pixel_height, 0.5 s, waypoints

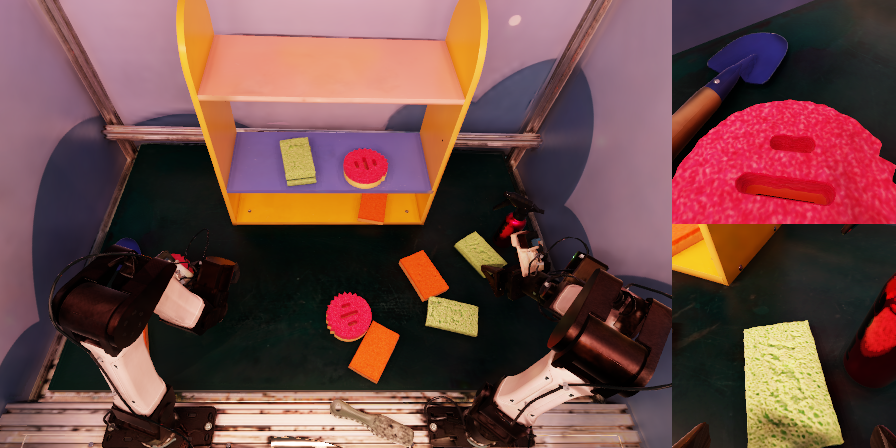R 414 798 444, -32 53 78, 93 0 38, 94. L -358 844 413, -69 45 57, 64 2 77, 85. Camera 857, 2 82 57, 100 -3 0

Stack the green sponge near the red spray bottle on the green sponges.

R502263059500500500501 L181276020493509498485
